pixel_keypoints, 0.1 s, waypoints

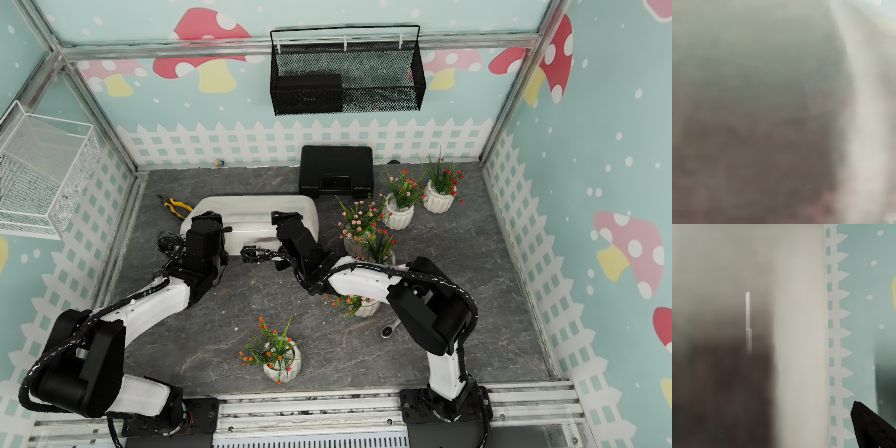R -147 18 956, -52 -38 77, 1 -90 -44, 91. L -311 18 972, -19 -42 89, 0 -90 -43, 91. Camera 957, 1 -56 -83

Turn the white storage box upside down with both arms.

R462556514444556515441494518 L371561497373496501379559499
